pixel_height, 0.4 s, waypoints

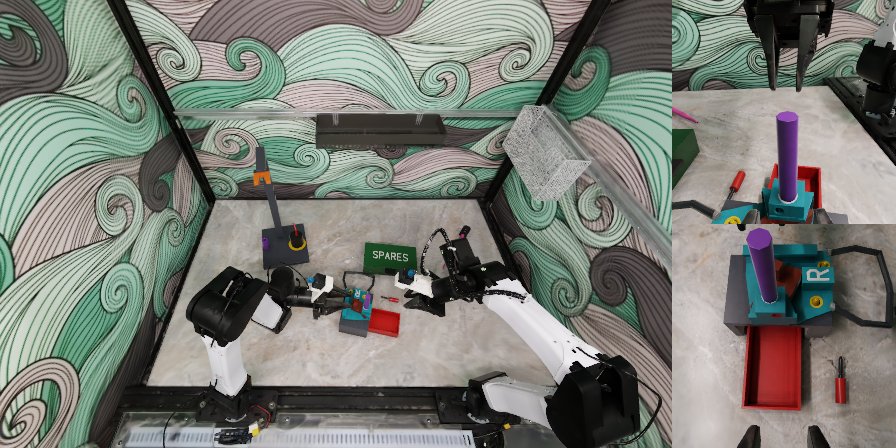R 190 728 344, -63 77 12, 19 0 98, 25. L 27 750 357, 100 2 -7, -7 2 -100, 29. Camera 879, 0 77 64, 100 0 0

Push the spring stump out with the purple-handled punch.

R408301151500500500501 L366301130499501501501
